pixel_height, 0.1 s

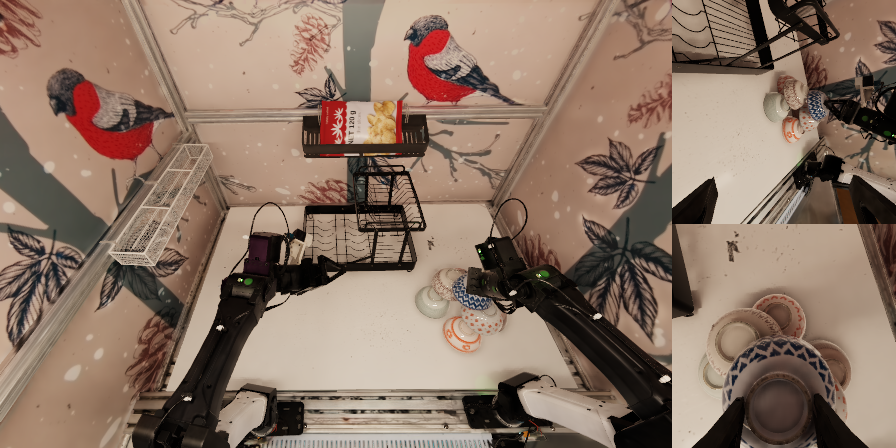R 376 680 384, 14 85 52, 97 -2 -22, 44. L -25 602 366, 81 48 35, 56 -80 -21, 91. Camera 855, -1 75 66, 100 2 0

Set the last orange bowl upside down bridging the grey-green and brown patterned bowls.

R478282174503500501456 L330275253500500500501
